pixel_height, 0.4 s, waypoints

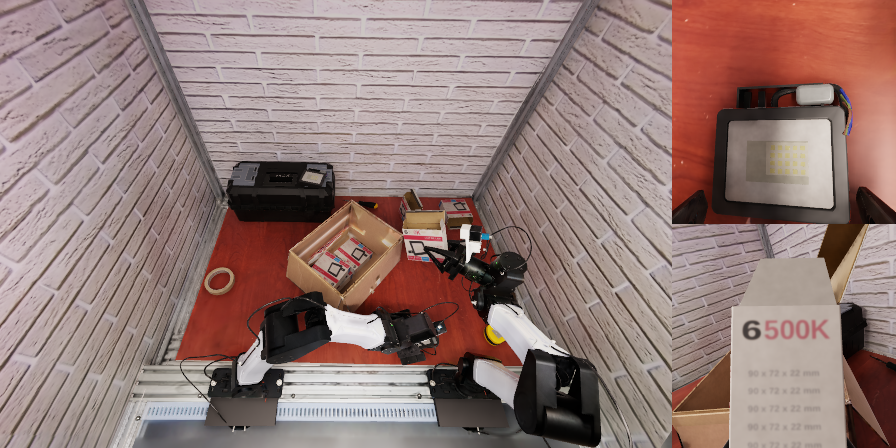R 274 618 422, -82 -5 56, 54 25 81, 37. L 246 856 253, 51 82 27, 21 18 -96, 92. Camera 893, 1 78 63, 100 -2 0

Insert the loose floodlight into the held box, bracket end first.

R431246275500500500498 L410334033500501500501
